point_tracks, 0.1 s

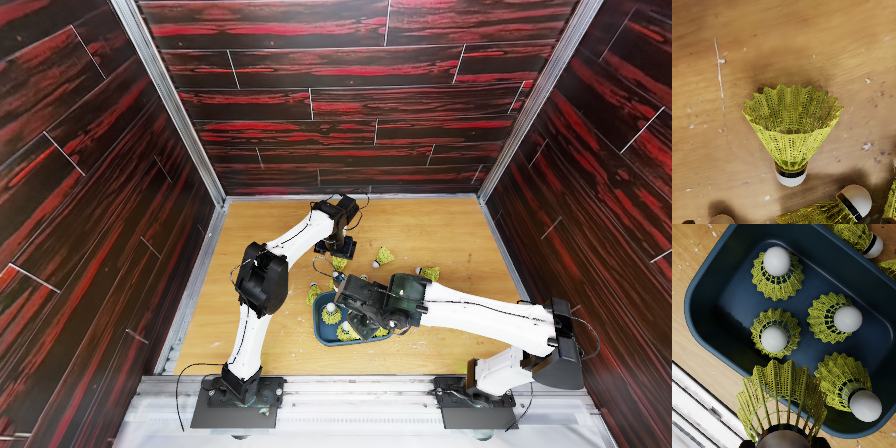R 63 236 690, -20 40 89, 73 -55 41, 24. L 1 102 917, 5 51 86, 97 19 -17, 76. Camera 884, -2 -63 -77
0: (377.3, 312.6, 0.583)
1: (355.0, 324.1, 0.681)
2: (367.1, 311.9, 0.699)
10: (334.1, 237.7, 0.814)
11: (350.2, 257.6, 0.908)
12: (322.5, 251.6, 0.925)

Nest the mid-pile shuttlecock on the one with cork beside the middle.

0: (361.8, 307.1, 0.614)
1: (341.3, 317.4, 0.712)
2: (351.7, 307.3, 0.729)
10: (337.0, 240.9, 0.844)
11: (353.2, 258.9, 0.939)
12: (326.5, 253.7, 0.957)
